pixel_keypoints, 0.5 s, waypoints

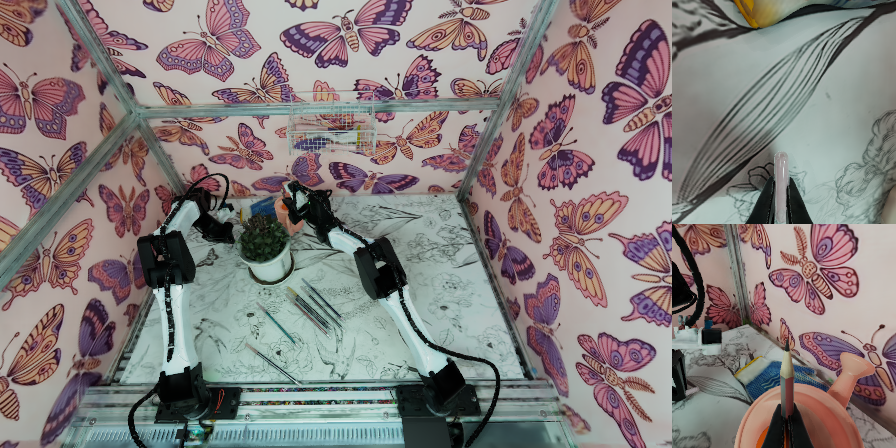R -179 -82 1014, -77 -40 49, 63 -60 49, 6. L -389 64 1062, 31 50 81, 94 -2 -35, 8. Camera 864, -2 -64 -77

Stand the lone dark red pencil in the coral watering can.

R475483496449466497452461492 L375502500398526502394526498
